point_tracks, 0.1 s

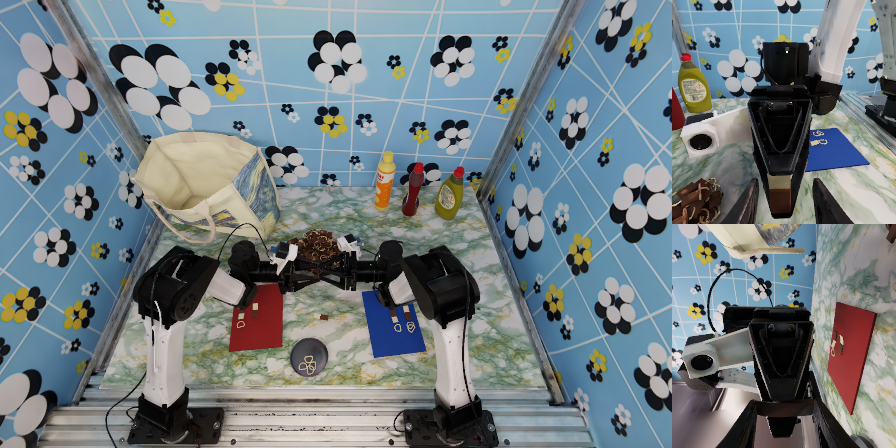R -35 126 877, -100 1 1, 1 64 76, 40. L -55 127 872, 100 1 -2, -2 77 -64, 39. Camera 886, -1 -63 -77
0: (368.4, 271.3, 0.876)
1: (322.4, 265.5, 0.854)
2: (323.3, 277.6, 0.899)
10: (269.7, 271.8, 0.875)
11: (314.5, 282.4, 0.853)
12: (315.9, 263.0, 0.891)

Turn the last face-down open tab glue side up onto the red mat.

0: (368.4, 271.2, 0.876)
1: (322.4, 265.9, 0.856)
2: (323.3, 277.1, 0.897)
10: (269.8, 271.9, 0.876)
11: (314.8, 281.8, 0.855)
12: (315.8, 262.2, 0.894)
